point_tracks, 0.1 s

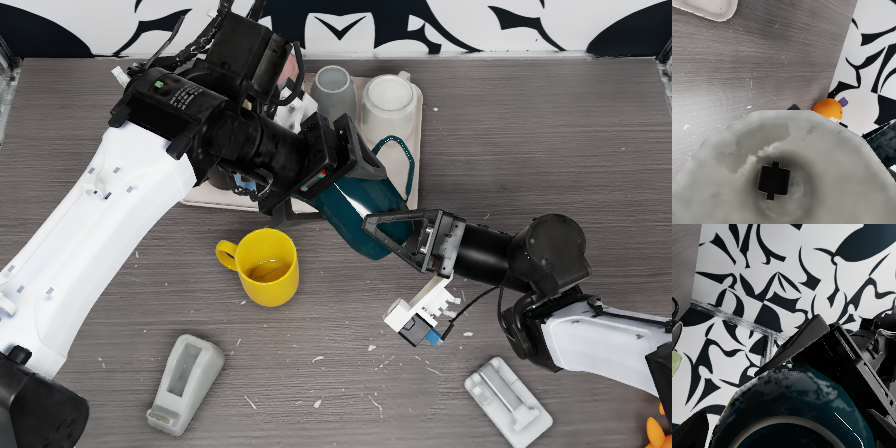R 41 0 694, -96 -27 1, -2 4 -100, 93. L 14 -36 684, 70 28 65, 69 -49 -53, 83. Camera 860, 0 -45 -89
0: (478.9, 253.8, 0.693)
1: (371.5, 222.0, 0.750)
2: (375.6, 226.6, 0.638)
10: (262.5, 151.1, 0.606)
11: (383.8, 165.3, 0.657)
12: (317.1, 214.5, 0.712)

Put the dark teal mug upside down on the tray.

0: (471.0, 248.1, 0.692)
1: (364.3, 214.5, 0.749)
2: (367.3, 220.2, 0.635)
10: (262.5, 151.1, 0.606)
11: (378.0, 169.5, 0.661)
12: (322.0, 210.8, 0.707)
